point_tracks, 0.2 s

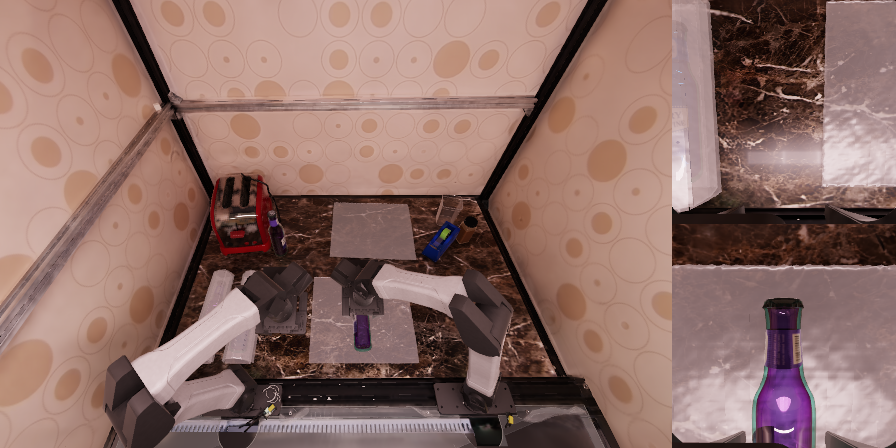R 77 282 867, 1 43 90, 100 -1 0, 68. L -134 284 739, -2 43 90, 100 1 1, 70. Camera 876, 0 -64 -77
0: (364.6, 310.3, 0.759)
1: (346.8, 316.5, 0.867)
2: (375.8, 316.4, 0.867)
10: (276.7, 328.5, 0.631)
11: (302.0, 333.3, 0.739)
12: (267.2, 333.0, 0.738)

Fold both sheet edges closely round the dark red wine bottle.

0: (365.2, 310.3, 0.755)
1: (347.2, 316.3, 0.864)
2: (376.1, 316.2, 0.864)
10: (276.8, 328.4, 0.631)
11: (302.3, 333.2, 0.740)
12: (267.1, 332.9, 0.739)
